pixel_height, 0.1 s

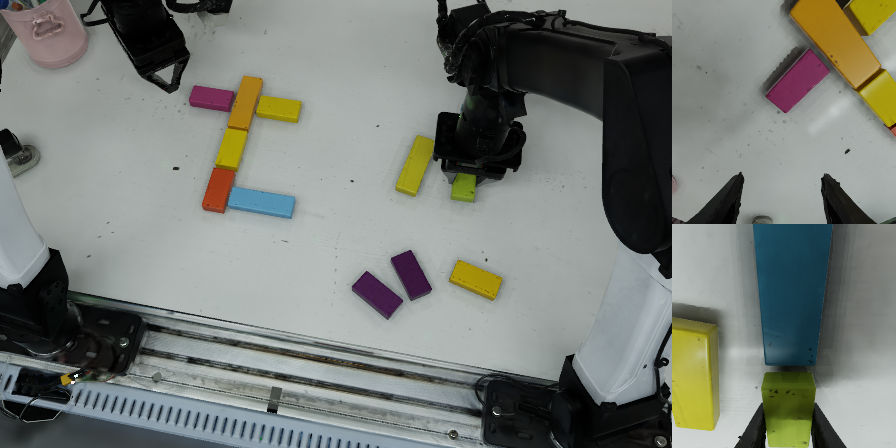R 168 693 403, 1 100 -2, 99 -1 -17, 29. L -232 629 528, -1 100 0, 54 0 -84, 54. Camera 720, 0 90 43, 100 0 0

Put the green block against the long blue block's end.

R466177020500501500489 L160070091500500500500
